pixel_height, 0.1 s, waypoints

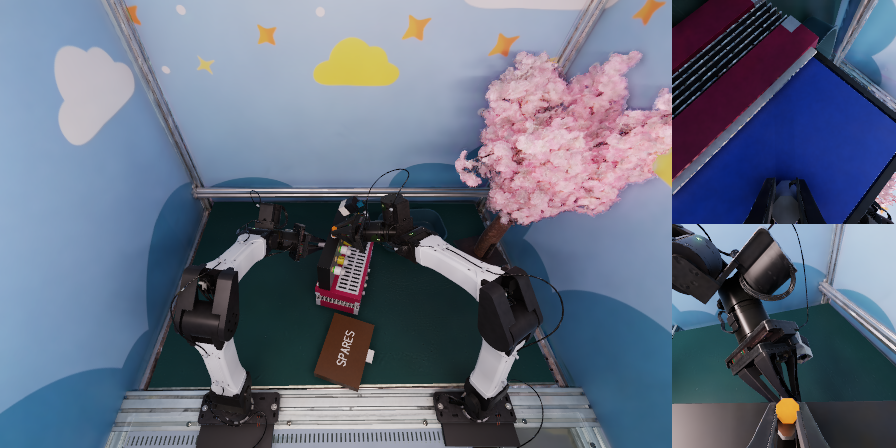R 7 648 525, -92 31 25, 28 4 96, 14. L -36 726 536, 88 42 22, 18 -72 68, 16. Camera 903, 1 76 65, 100 -1 0

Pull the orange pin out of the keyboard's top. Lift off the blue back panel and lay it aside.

R337223291506499504486 L322244177499501500484
